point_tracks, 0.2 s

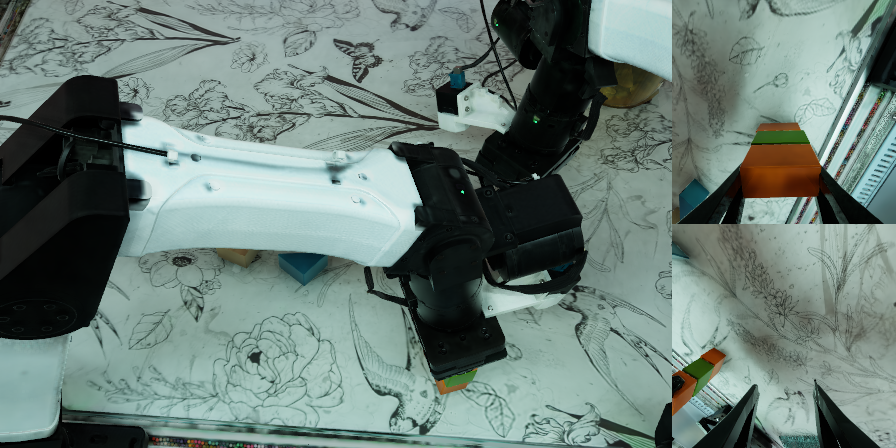R 187 -31 747, -15 64 76, 66 -51 56, 53. L 115 112 666, 19 50 85, 26 81 -53, 60. Camera 701, 1 -55 -83
0: (549.1, 112.8, 0.656)
1: (489.0, 212.4, 0.727)
2: (523.6, 180.1, 0.768)
10: (446.6, 287.1, 0.565)
11: (468.0, 375.9, 0.645)
12: (439.3, 302.9, 0.688)

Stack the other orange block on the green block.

0: (549.1, 112.7, 0.656)
1: (488.9, 212.4, 0.727)
2: (523.6, 180.0, 0.768)
10: (446.7, 287.1, 0.565)
11: (460.5, 356.4, 0.656)
12: (446.3, 320.7, 0.677)
